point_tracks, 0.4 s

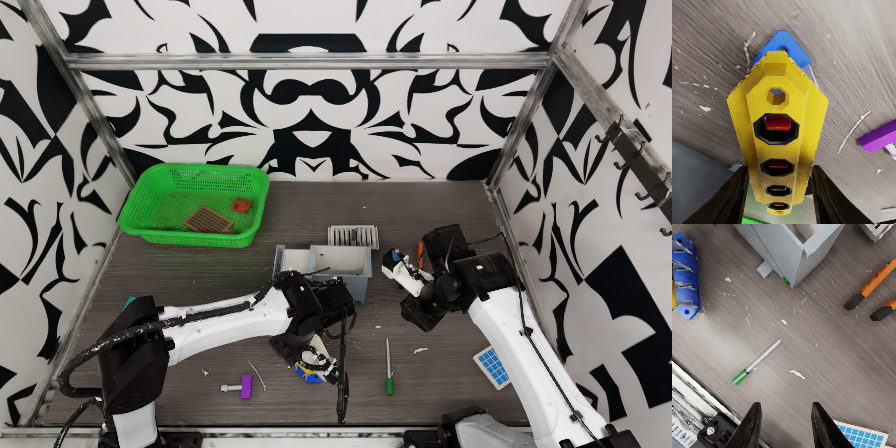R 151 168 745, -25 39 89, 70 -56 44, 33. L -89 261 817, -15 50 85, -68 57 -46, 44. Camera 884, 1 -62 -79
0: (442.8, 295.2, 0.639)
1: (404.1, 318.0, 0.734)
2: (420.6, 300.4, 0.757)
10: (298.3, 330.6, 0.714)
11: (283.5, 355.8, 0.802)
12: (305.2, 334.5, 0.831)

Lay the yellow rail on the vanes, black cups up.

0: (442.8, 295.3, 0.639)
1: (404.3, 317.7, 0.734)
2: (420.4, 300.5, 0.757)
10: (296.1, 324.6, 0.693)
11: (281.4, 351.6, 0.781)
12: (303.8, 329.8, 0.810)
